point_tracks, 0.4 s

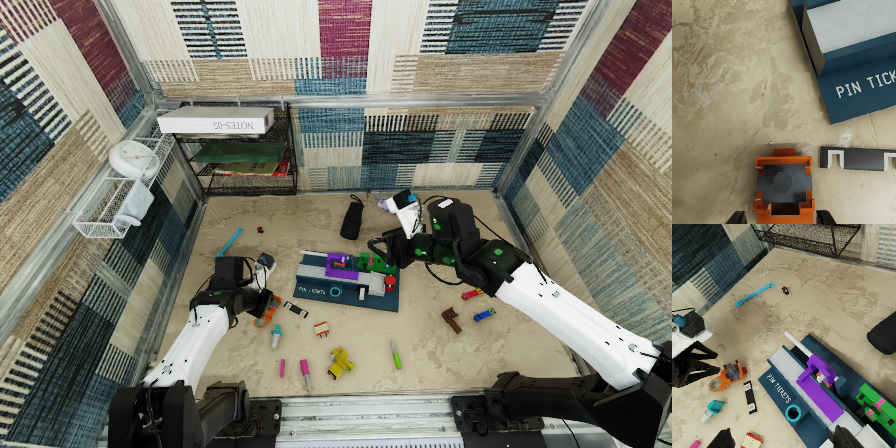R 98 37 691, -70 -9 70, 69 -30 66, 52. L -195 194 841, 23 14 96, 90 34 -27, 34. Camera 863, -1 -63 -78
0: (429.0, 248.1, 0.606)
1: (369.8, 246.0, 0.667)
2: (389.1, 235.3, 0.714)
10: (240.9, 299.7, 0.726)
11: (272.7, 299.4, 0.834)
12: (256.1, 291.3, 0.849)

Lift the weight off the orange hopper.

0: (429.0, 248.1, 0.606)
1: (369.7, 246.1, 0.667)
2: (389.2, 235.2, 0.714)
10: (246.2, 300.6, 0.746)
11: (275.6, 298.9, 0.856)
12: (259.0, 291.0, 0.869)
